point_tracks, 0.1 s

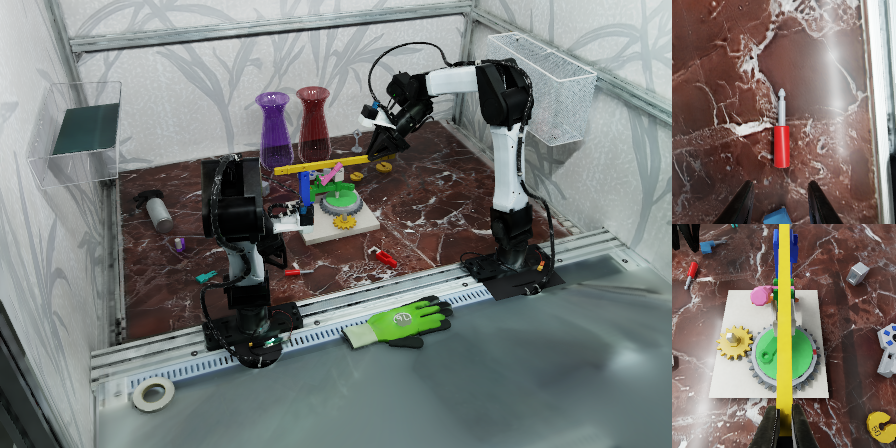R 91 -175 1423, -70 69 19, -35 -56 75, 10. L -124 79 1245, 39 69 61, 22 58 -79, 37. Camera 861, 0 -80 -60
0: (404.5, 122.6, 1.401)
1: (373.4, 159.0, 1.412)
2: (368.8, 153.7, 1.434)
10: (255.7, 222.1, 1.171)
11: (282.8, 266.8, 1.223)
12: (279.3, 251.0, 1.267)

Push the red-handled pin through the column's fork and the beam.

0: (404.8, 121.8, 1.400)
1: (372.9, 157.4, 1.414)
2: (369.8, 153.9, 1.429)
10: (256.7, 223.9, 1.175)
11: (283.8, 268.4, 1.226)
12: (280.1, 252.5, 1.271)
